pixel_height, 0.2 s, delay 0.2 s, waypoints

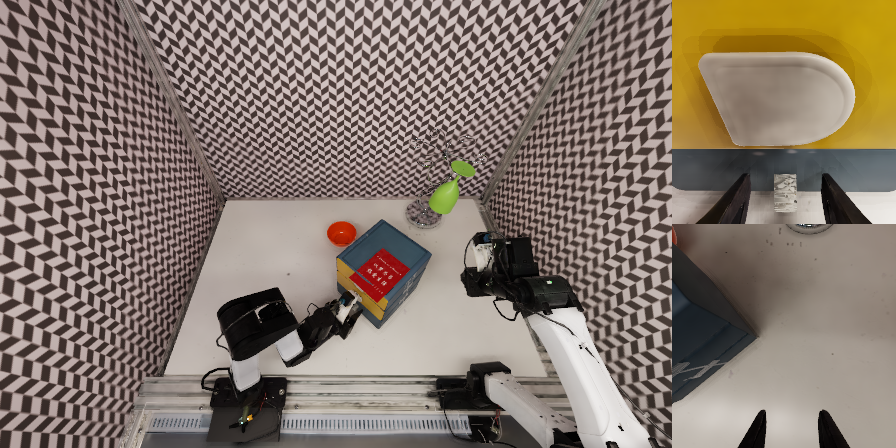R 341 658 345, -5 83 56, 100 1 8, 30. L 43 838 340, 68 36 64, 69 -1 -72, 45. Camera 889, -1 78 63, 100 2 0

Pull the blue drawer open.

R470277231500499499501 L352309043497501504499
